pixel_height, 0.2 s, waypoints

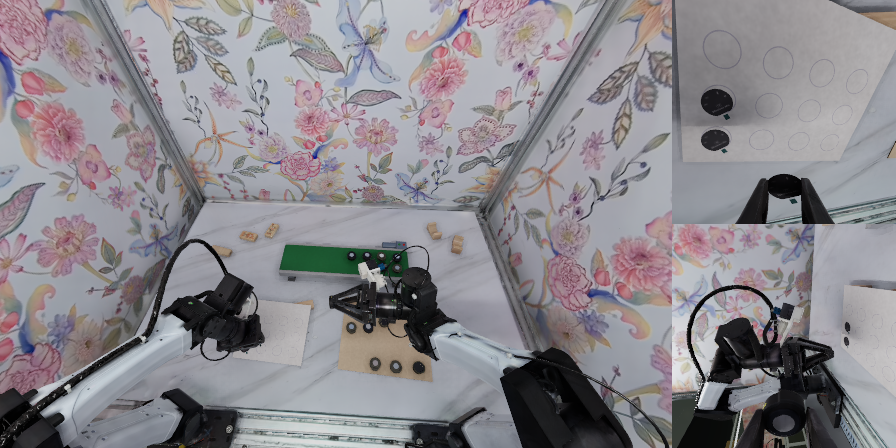R 0 611 286, -98 12 13, 12 99 0, 28. L -209 729 240, 28 95 12, 95 -29 11, 24. Camera 809, -1 76 65, 100 1 0

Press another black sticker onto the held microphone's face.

R336295233502503522494 L262333121502508479496
